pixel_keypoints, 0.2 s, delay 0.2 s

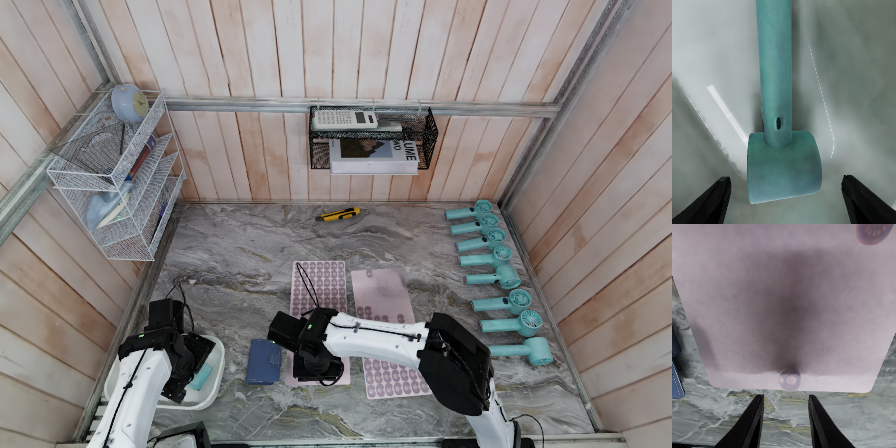R -45 351 827, -5 63 77, 100 0 7, 37. L -326 332 799, -8 51 86, 40 -77 50, 81. Camera 896, 3 -64 -76

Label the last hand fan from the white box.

R483700511472724511493725510 L343700520371690513347750514
